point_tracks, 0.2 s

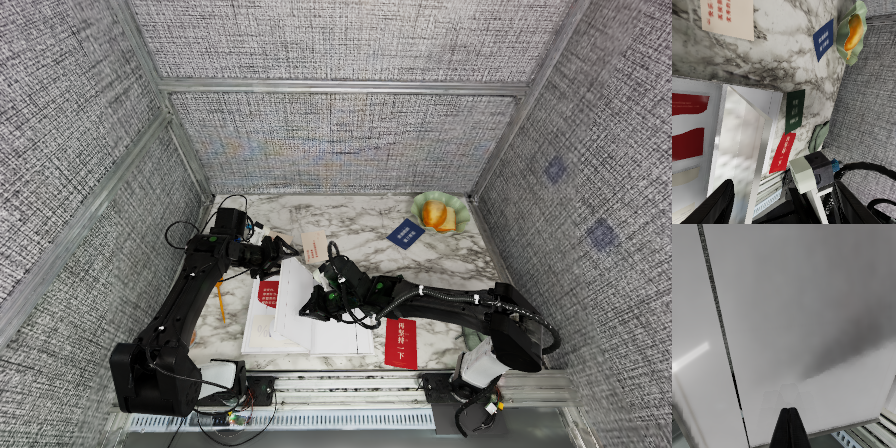R -85 232 730, -81 40 44, 59 52 62, 0. L -131 101 758, 71 20 68, 61 -66 -44, 67. Camera 868, 2 -64 -77
0: (340.8, 299.6, 0.678)
1: (301.0, 311.1, 0.724)
2: (306.0, 313.5, 0.736)
10: (247.0, 255.6, 0.676)
11: (296.4, 251.3, 0.739)
12: (279.4, 270.4, 0.777)

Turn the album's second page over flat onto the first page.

0: (359.5, 296.5, 0.661)
1: (318.9, 309.2, 0.711)
2: (324.1, 311.5, 0.723)
10: (250.1, 256.4, 0.684)
11: (294.4, 258.2, 0.761)
12: (278.3, 272.8, 0.784)
